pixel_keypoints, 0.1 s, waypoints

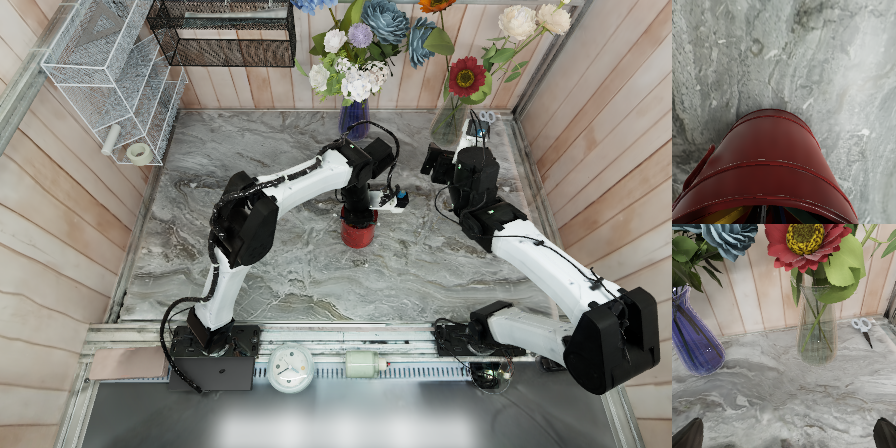R 262 -164 803, 7 -69 72, 99 14 4, 94. L 66 -7 902, 18 51 84, 3 85 -52, 23. Camera 881, 0 -48 -88

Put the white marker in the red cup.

R625440500 L516445471524497477523479473
